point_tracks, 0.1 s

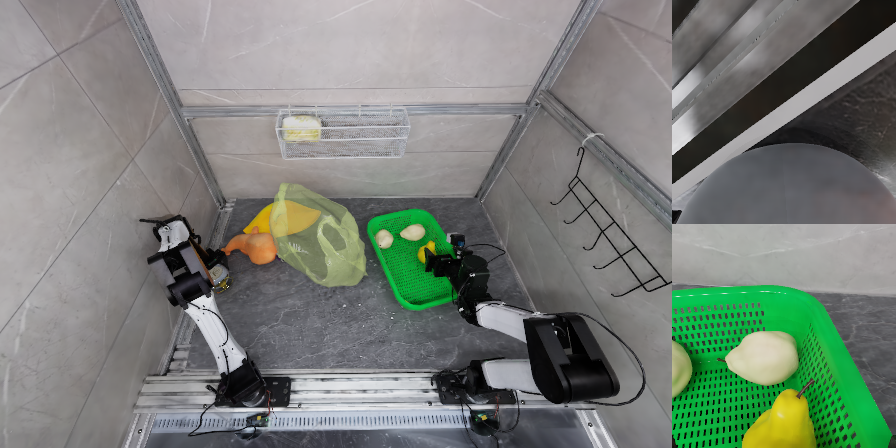R 344 85 892, -10 -56 82, 99 -9 6, 93. L -426 187 959, 27 72 64, 64 -63 43, 93. Camera 883, 0 -64 -77
0: (457.8, 276.2, 0.794)
1: (424.0, 251.6, 0.889)
2: (457.5, 248.3, 0.896)
10: (194.7, 255.0, 0.881)
11: (228.3, 265.8, 0.983)
12: (201.4, 288.7, 0.934)

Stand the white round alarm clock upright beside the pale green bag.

0: (457.9, 276.1, 0.794)
1: (424.0, 251.6, 0.889)
2: (457.5, 248.3, 0.896)
10: (194.8, 255.0, 0.881)
11: (223.8, 269.6, 0.975)
12: (206.5, 284.3, 0.943)
